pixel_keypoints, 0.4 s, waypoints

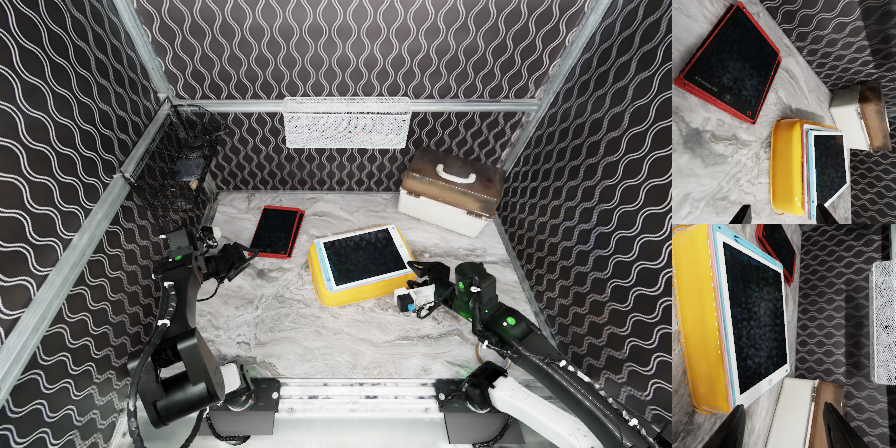R 196 128 747, -54 -29 79, -7 -92 -38, 55. L -243 97 816, 57 -8 82, 62 -61 -49, 49. Camera 882, 0 -62 -78

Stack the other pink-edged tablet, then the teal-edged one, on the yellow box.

R619615510580611511578569522 L376564500421540497408562502
